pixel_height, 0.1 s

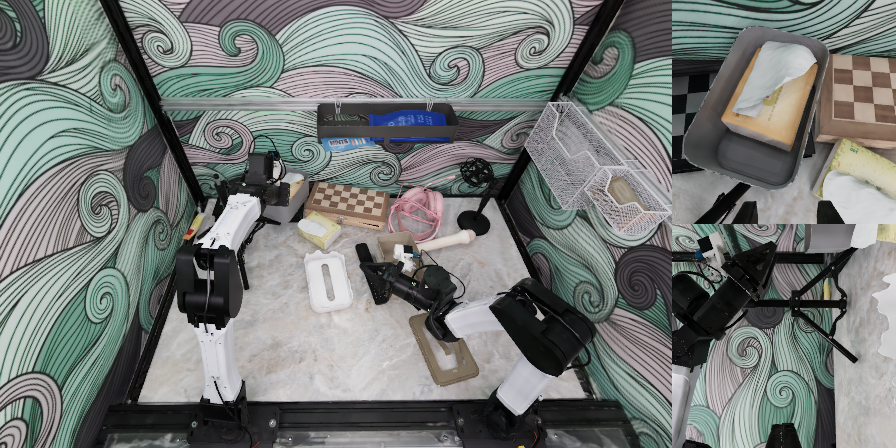R 75 697 456, -85 -1 53, -1 100 0, 0. L -169 673 702, 9 67 74, 99 0 -12, 32. Camera 878, 0 76 65, 100 0 0

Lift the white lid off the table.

R365266179500500497500 L279193205500500500501
